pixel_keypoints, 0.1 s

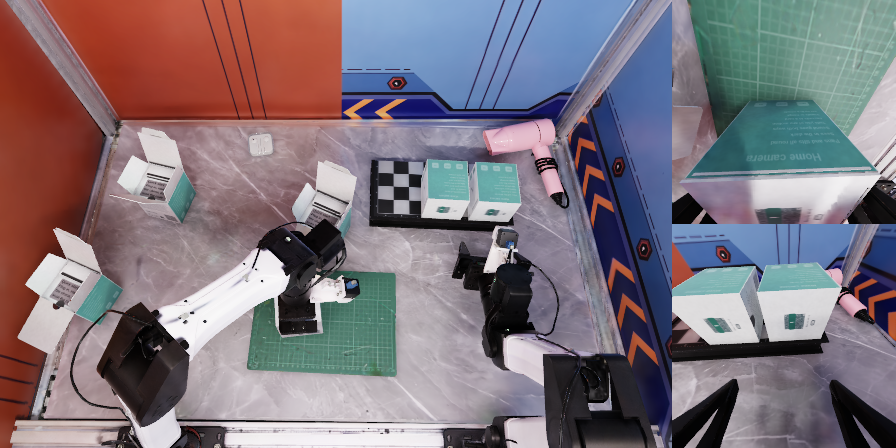R 314 56 949, 9 -63 77, 99 11 -3, 94. L -73 161 892, -1 47 88, 10 88 -47, 93. Camera 950, -1 -44 -90

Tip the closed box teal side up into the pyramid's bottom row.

R659603500622535500676544500 L458589491464655500461585488
